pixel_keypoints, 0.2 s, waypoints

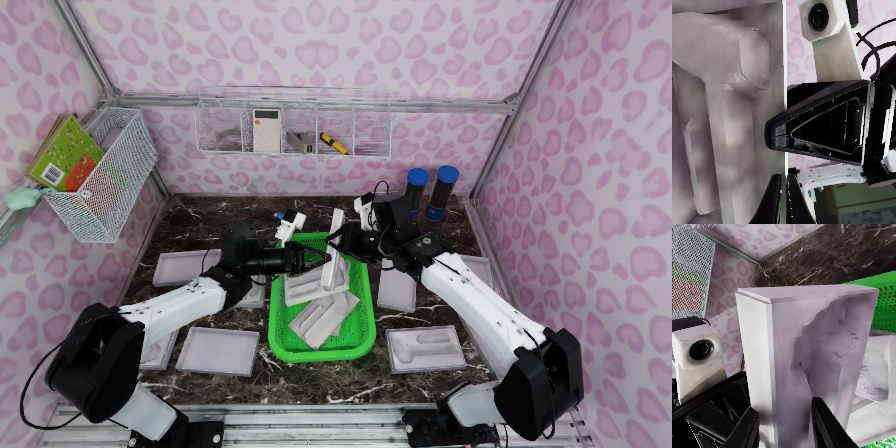R -1 43 748, -72 2 70, 66 35 67, 34. L -23 76 724, 99 -5 14, 12 -27 -96, 5. Camera 876, 1 -64 -77

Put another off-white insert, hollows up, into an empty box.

R541530499498525517503529486 L435556504490550508489553499
